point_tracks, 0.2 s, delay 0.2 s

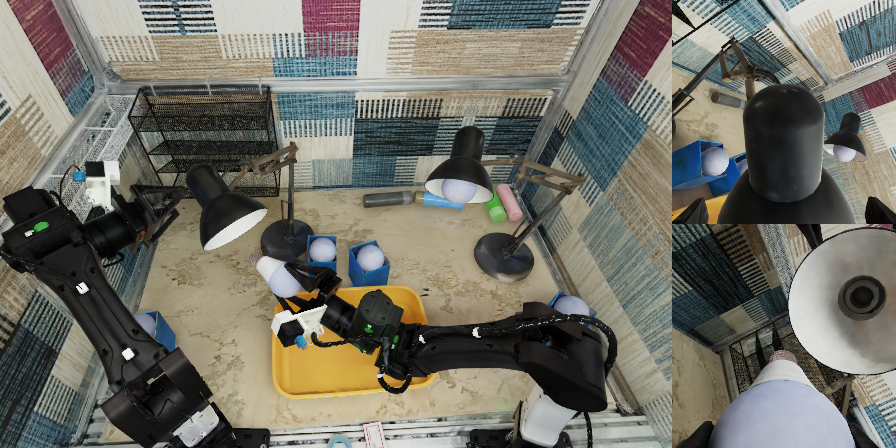R -90 107 708, -83 -49 24, 34 -81 -47, 65. L -271 -33 641, 65 -45 61, 48 -38 -79, 80. Camera 886, 0 -65 -76
0: (341.7, 318.0, 0.679)
1: (280.8, 298.6, 0.728)
2: (294.0, 264.3, 0.688)
10: (100.3, 238.2, 0.568)
11: (178.6, 190.6, 0.602)
12: (169.6, 216.1, 0.681)

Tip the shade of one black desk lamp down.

0: (333.5, 325.8, 0.659)
1: (278.9, 288.3, 0.710)
2: (288.1, 268.2, 0.648)
10: (99.6, 237.4, 0.567)
11: (177.8, 189.4, 0.601)
12: (169.5, 215.5, 0.680)
